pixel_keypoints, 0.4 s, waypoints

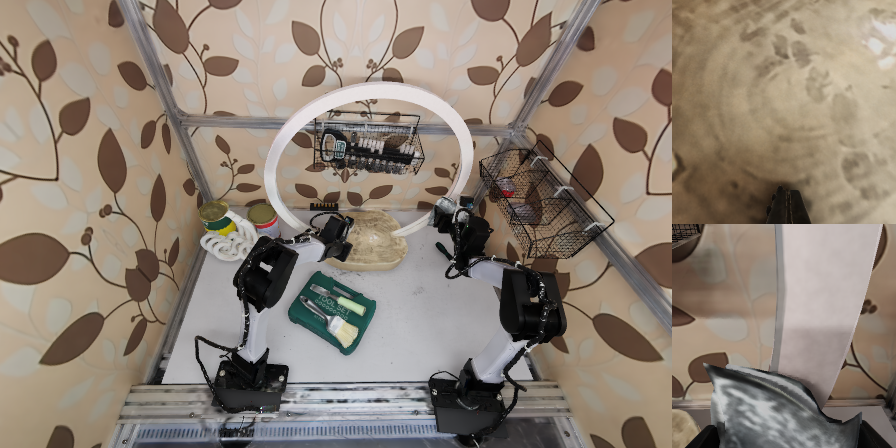R 389 -53 963, -4 -71 70, 100 2 7, 74. L 25 89 1033, 32 10 94, 84 43 -33, 0. Camera 909, 4 -66 -75

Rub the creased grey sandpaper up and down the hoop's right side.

R623536489597507512620509512 L496536502508539502503535502
